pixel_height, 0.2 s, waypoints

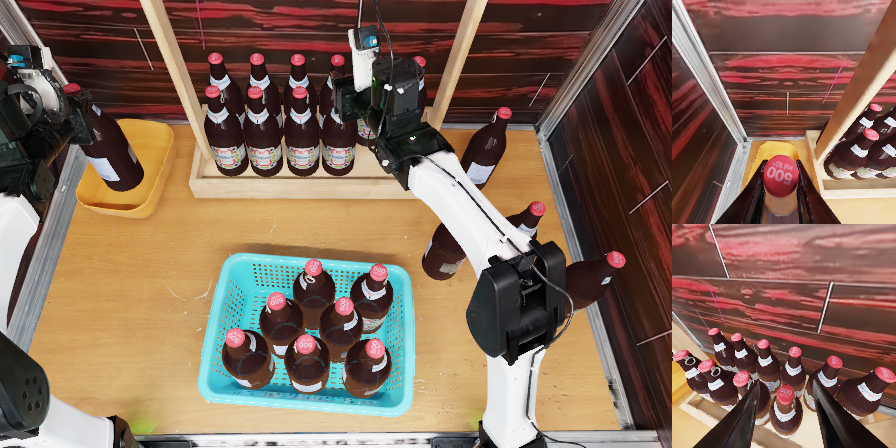R 43 555 604, -35 25 91, 93 1 35, 56. L -402 543 524, 0 30 95, 100 -1 0, 29. Camera 867, 3 88 48, 100 -3 0

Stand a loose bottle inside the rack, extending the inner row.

R359085313491499496501 L082112324501515500471
